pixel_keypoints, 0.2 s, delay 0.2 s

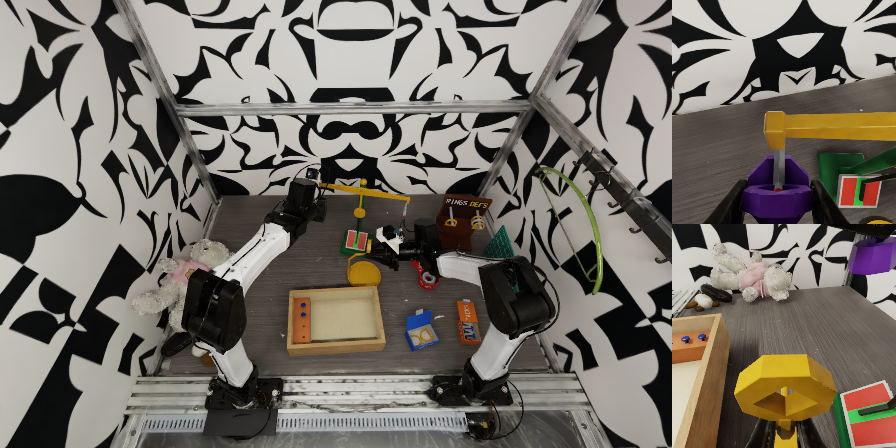R 102 90 883, -96 6 28, 13 -78 61, 12. L -63 -70 891, 19 -32 93, 97 17 -14, 40. Camera 903, 0 -62 -78

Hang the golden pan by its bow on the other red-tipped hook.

R572541500532547503533539496 L469482506488469507473466505
